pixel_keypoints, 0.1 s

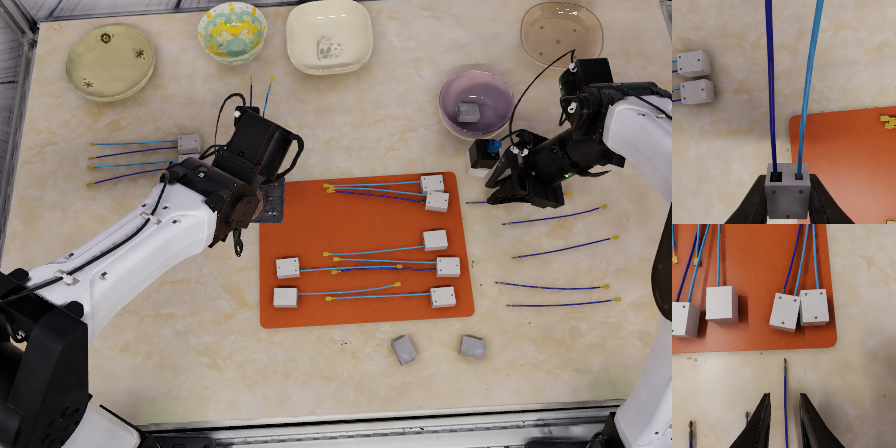R 236 -49 883, -53 33 78, -2 -92 38, 23. L -121 -44 855, -3 -10 99, 100 4 4, 24. Camera 853, -4 -37 -93

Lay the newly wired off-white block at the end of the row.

R725400500660472499657429501 L390443486412443487399447490
